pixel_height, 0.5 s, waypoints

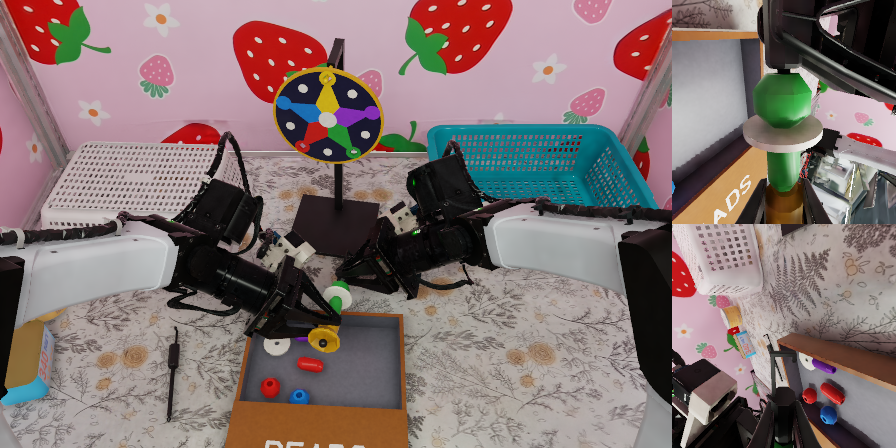R 15 590 463, -80 59 13, 55 80 -24, 14. L -16 576 373, 86 48 -16, 49 -87 3, 24. Camera 714, 0 73 69, 100 0 0

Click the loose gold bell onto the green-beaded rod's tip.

R347277123498498501486 L326318137506498500494
